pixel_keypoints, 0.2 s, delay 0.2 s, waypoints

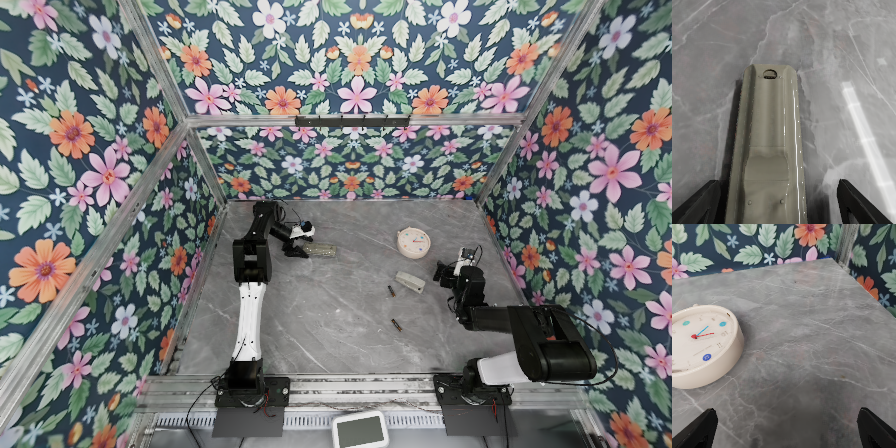R 405 146 943, 18 -42 89, 98 18 -11, 95. L -110 92 1066, 76 51 40, -14 73 -67, 79. Camera 901, 0 -64 -77

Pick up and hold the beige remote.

R624596500 L445513505468548514472522504
